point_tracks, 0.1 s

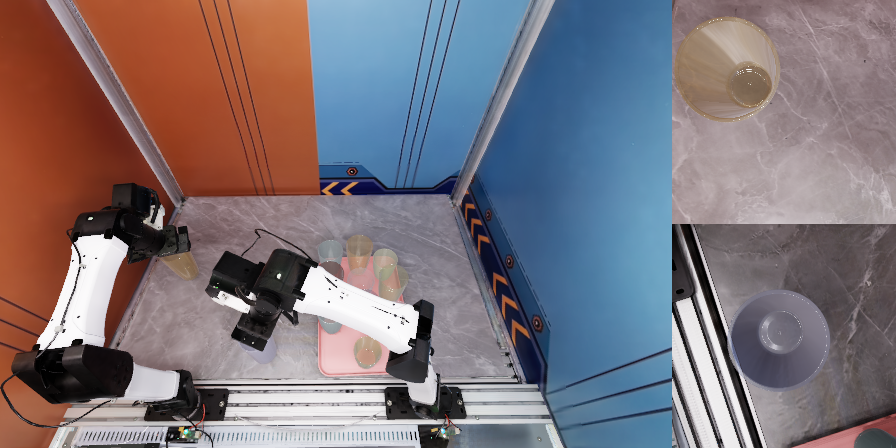R -166 206 632, -33 51 79, 29 -74 60, 93. L -439 64 765, -11 26 96, 97 -20 16, 93. Camera 880, -1 -64 -77
0: (267.6, 302.2, 0.537)
1: (247.3, 344.5, 0.599)
2: (270.6, 295.7, 0.666)
10: (145.2, 238.9, 0.650)
11: (191.5, 243.9, 0.774)
12: (145.9, 253.2, 0.756)

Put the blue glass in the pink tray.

0: (267.4, 303.8, 0.540)
1: (249.0, 347.5, 0.600)
2: (272.0, 298.0, 0.670)
10: (129.4, 235.8, 0.663)
11: (176.8, 239.8, 0.789)
12: (131.3, 249.6, 0.769)
